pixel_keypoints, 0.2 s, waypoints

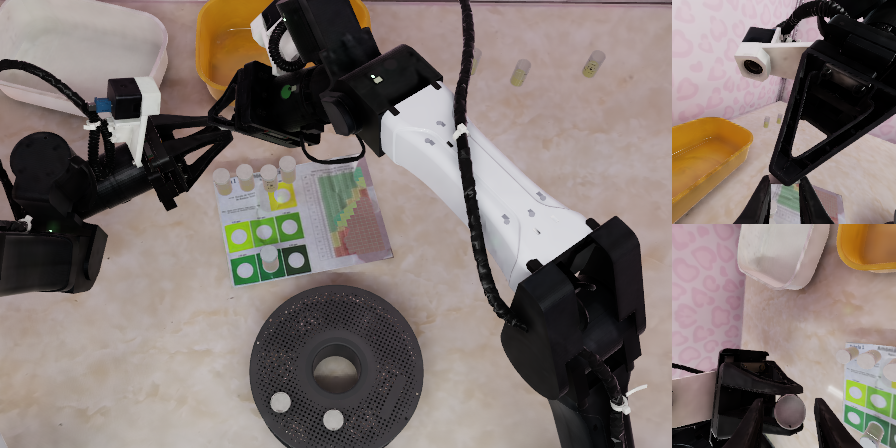R -116 -116 787, -76 8 65, 65 14 74, 38. L -134 -104 798, 89 -42 15, 44 72 -54, 22. Camera 877, 2 -38 -92

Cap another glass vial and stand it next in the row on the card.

R496289482392314482435336487 L280437504382378512376362498
